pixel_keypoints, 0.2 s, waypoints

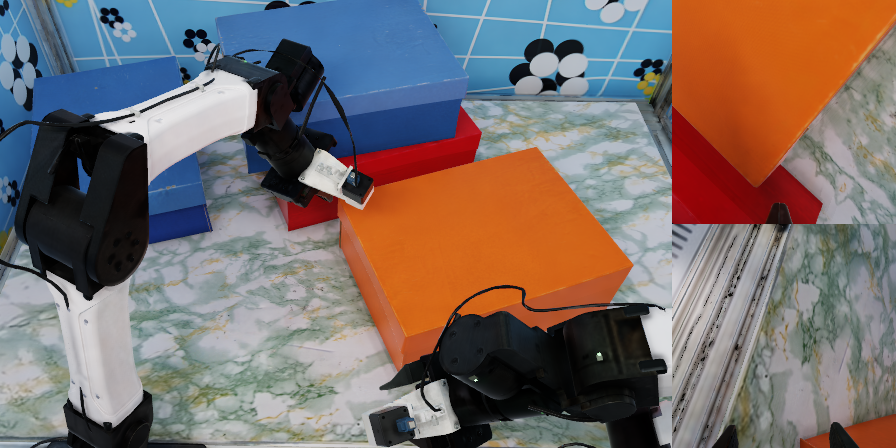R 70 205 701, -67 32 67, -27 -94 19, 47. L -17 -42 897, 40 47 79, -51 83 -23, 0. Camera 791, 0 -65 -76

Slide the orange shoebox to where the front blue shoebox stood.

R674708494591794495583649519 L450384494485464495492447495
